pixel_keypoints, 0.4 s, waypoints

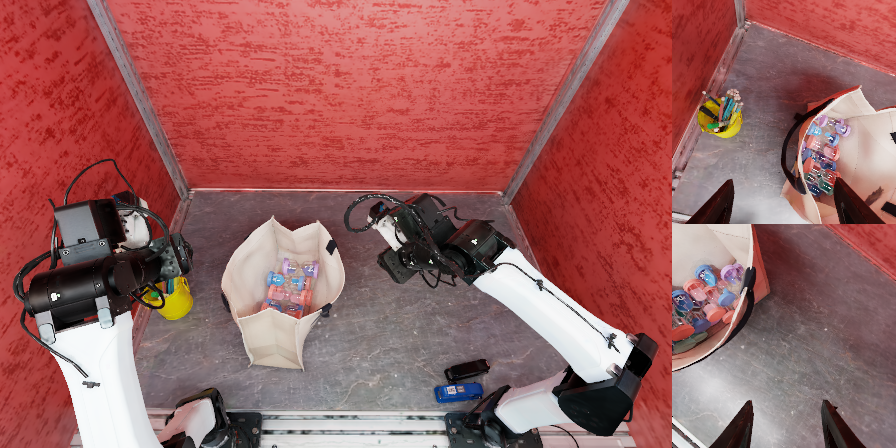R 116 70 722, -30 13 94, 77 -55 33, 48. L -299 57 604, -5 -7 100, 95 -31 2, 69. Camera 888, 2 -63 -77

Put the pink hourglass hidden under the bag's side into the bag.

R625553463574555474603531470 L279570428336511439278538421
